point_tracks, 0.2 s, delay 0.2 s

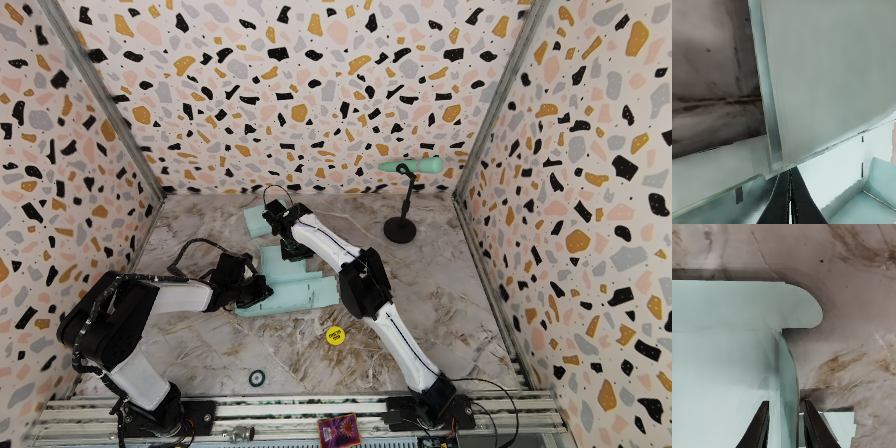R -101 100 963, 7 43 90, 98 -20 2, 24. L -202 207 935, 49 20 85, 82 -44 -37, 0. Camera 858, 1 -66 -75
0: (296.4, 241.5, 0.855)
1: (296.7, 257.5, 0.962)
2: (310.5, 254.7, 0.963)
10: (239.2, 291.7, 0.833)
11: (271.7, 291.1, 0.931)
12: (266.8, 293.4, 0.939)

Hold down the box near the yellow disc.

0: (295.0, 235.4, 0.821)
1: (294.5, 250.0, 0.932)
2: (309.0, 247.2, 0.933)
10: (238.9, 294.3, 0.835)
11: (270.6, 295.2, 0.933)
12: (265.6, 297.6, 0.940)
